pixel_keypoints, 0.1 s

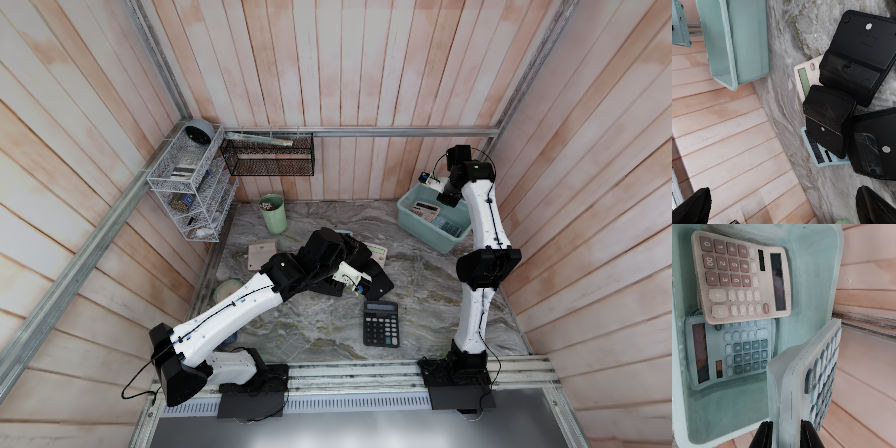R 402 -98 888, 25 15 96, 50 -86 0, 15. L 32 95 709, 52 -5 85, -44 84 32, 86. Camera 893, 0 -63 -78

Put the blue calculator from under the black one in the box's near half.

R619444515611463512614456512 L488562500502573502521525498
